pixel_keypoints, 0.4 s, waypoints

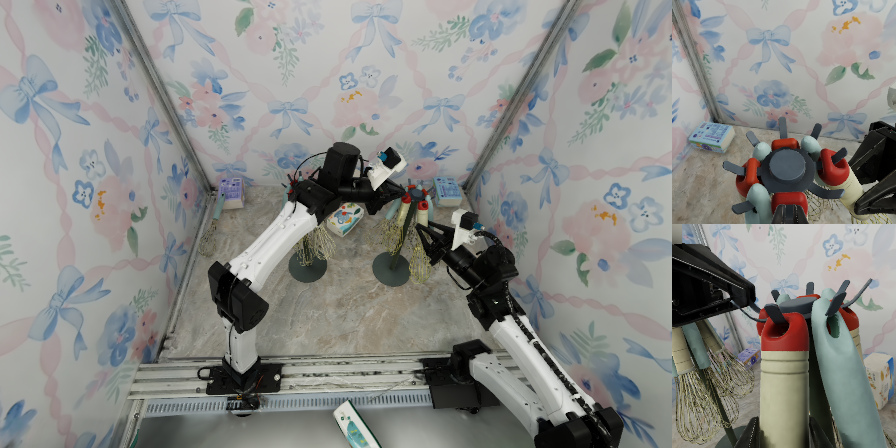R 226 6 716, -61 -68 40, 75 -34 56, 26. L 157 -78 688, 93 0 36, 23 78 -59, 6. Camera 913, 3 -60 -80

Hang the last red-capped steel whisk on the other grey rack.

R623554506580508494593496505 L519450499564456504561448497
